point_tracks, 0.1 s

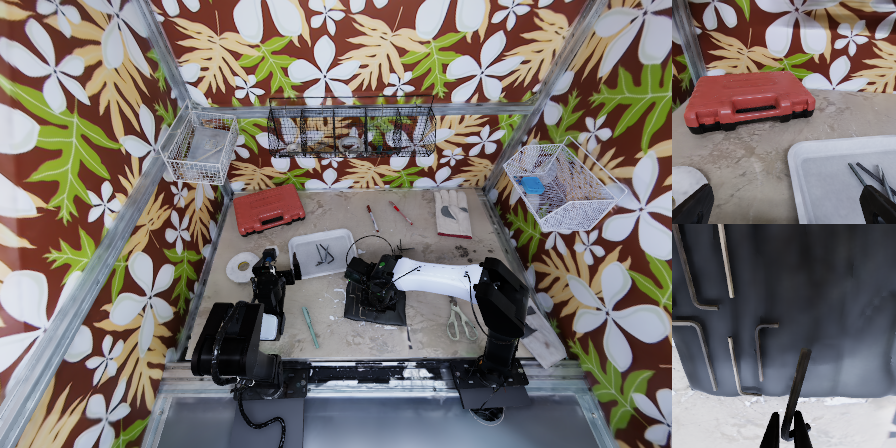R 121 262 848, 0 61 79, 99 12 -9, 7. L -183 109 888, -6 -67 74, 100 -8 0, 94. Camera 892, -2 -61 -79
0: (379.9, 292.8, 0.753)
1: (370.7, 308.1, 0.849)
2: (379.3, 309.4, 0.847)
10: (275.5, 288.8, 0.799)
11: (297.0, 256.1, 0.888)
12: (262.0, 258.9, 0.888)

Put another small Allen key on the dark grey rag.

0: (379.7, 293.0, 0.753)
1: (370.9, 307.8, 0.851)
2: (377.4, 308.7, 0.849)
10: (275.5, 288.8, 0.799)
11: (297.0, 256.1, 0.888)
12: (262.0, 258.9, 0.887)
